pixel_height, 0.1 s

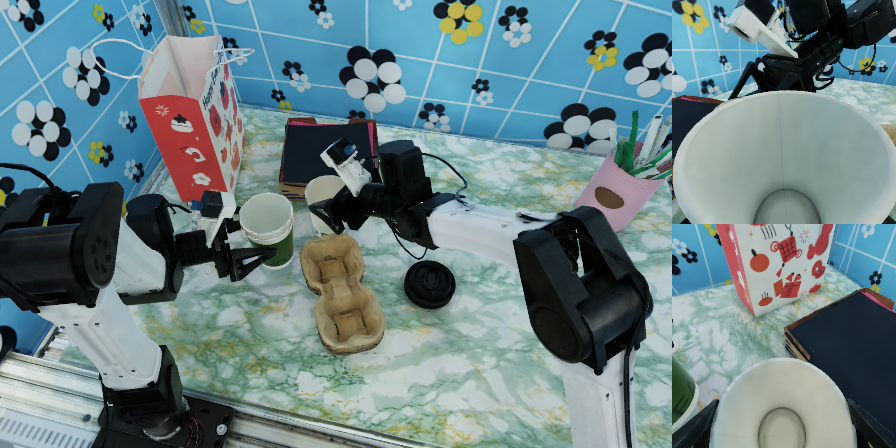R -16 615 536, -73 44 52, 58 1 81, 88. L -129 613 443, 95 7 30, 30 -2 -95, 79. Camera 728, -1 80 60, 100 1 0

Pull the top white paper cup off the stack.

R331194111500500500498 L264234115500500500498
